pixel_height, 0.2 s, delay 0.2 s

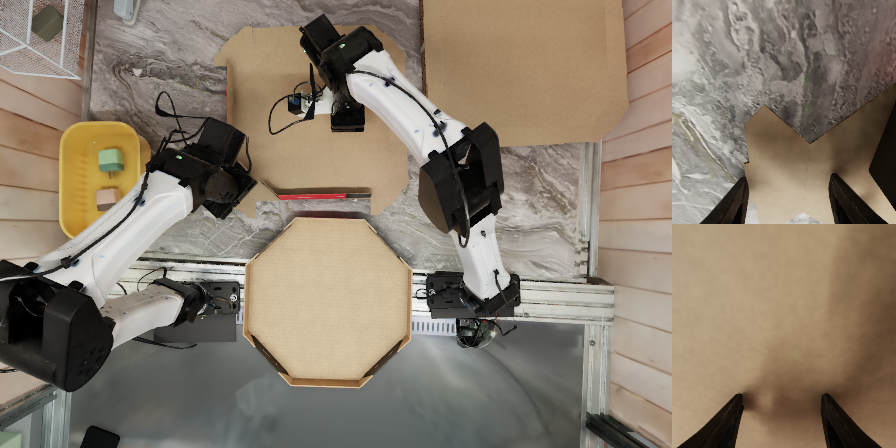R 20 724 251, 1 100 1, -4 -1 100, 59. L -217 725 81, 1 100 0, 68 -1 74, 57. Camera 739, 0 100 2, 100 0 0

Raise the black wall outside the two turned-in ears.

R345119000498501499501 L240192010495502505491
